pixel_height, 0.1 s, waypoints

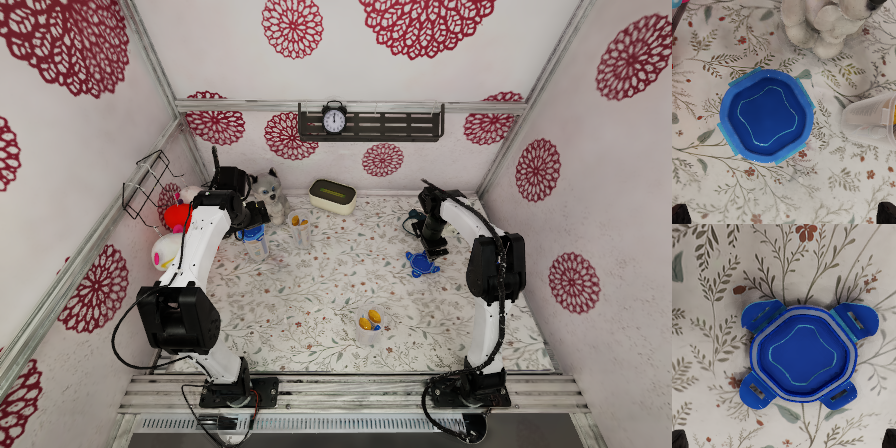R 309 783 550, 5 100 7, 25 5 -97, 92. L -262 639 534, -8 87 49, 92 -13 37, 93. Camera 879, 0 77 64, 100 0 0

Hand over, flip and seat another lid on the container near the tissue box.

R428250091495501497501 L246226267529557517501
